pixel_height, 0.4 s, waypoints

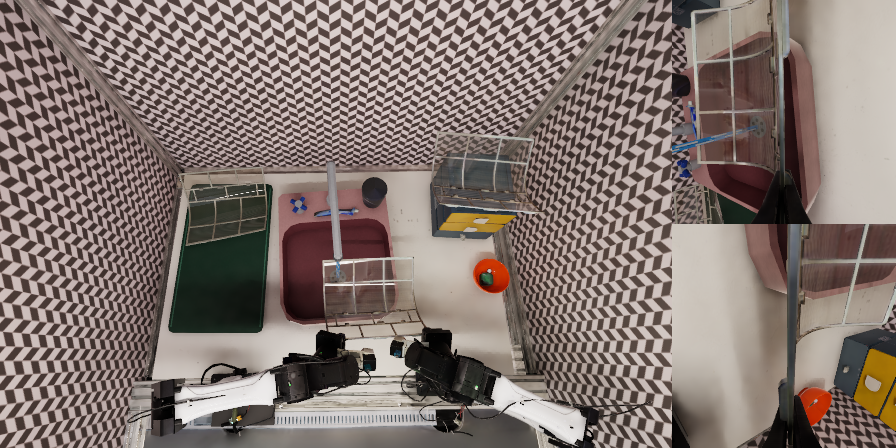R 241 979 50, -3 83 55, -1 -55 83, 1. L 9 957 36, 36 78 50, -2 55 -84, 1. Camera 1150, 0 94 35, 100 0 0

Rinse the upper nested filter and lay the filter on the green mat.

R422331175501501501499 L335337198501501499499
